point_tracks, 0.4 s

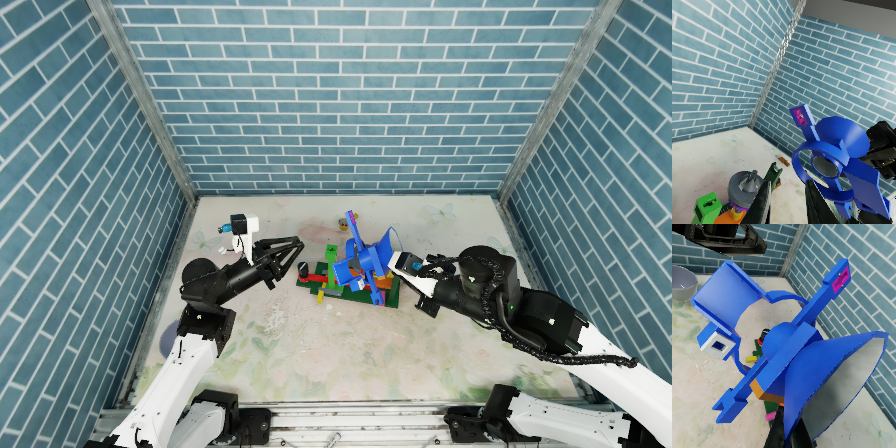R 121 93 640, -67 -19 72, 45 -87 19, 5. L -81 41 670, 84 -50 21, 41 34 -84, 26. Camera 903, 1 -64 -77
0: (456.6, 293.8, 0.554)
1: (395.9, 278.3, 0.637)
2: (401.2, 266.8, 0.642)
10: (242.2, 275.6, 0.644)
11: (299.5, 248.8, 0.650)
12: (292.5, 239.8, 0.689)

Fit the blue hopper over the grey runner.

0: (442.7, 263.9, 0.585)
1: (390.0, 252.1, 0.676)
2: (391.2, 242.5, 0.672)
10: (206.6, 290.6, 0.603)
11: (255.3, 249.2, 0.673)
12: (239.3, 247.8, 0.697)
